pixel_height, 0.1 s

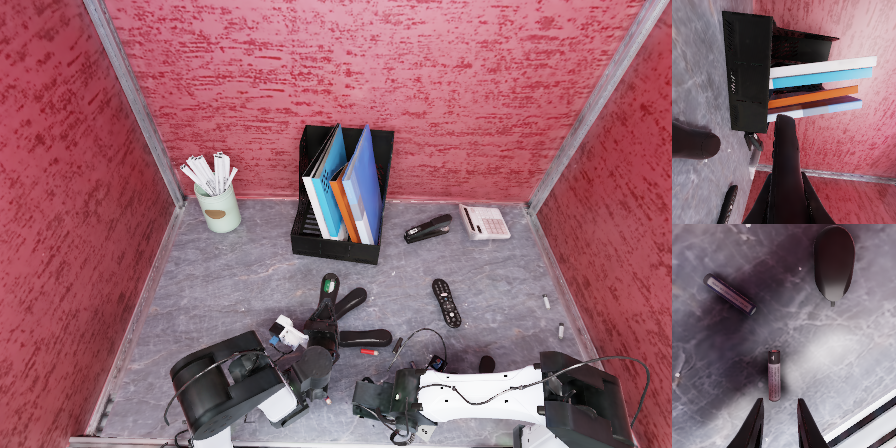R 182 874 216, 24 94 23, 80 -5 -60, 25. L -8 771 407, 14 4 99, -10 -99 5, 20. Camera 910, 1 76 65, 100 -1 0

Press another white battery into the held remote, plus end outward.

R415404048507502501501 L326313110491501512480
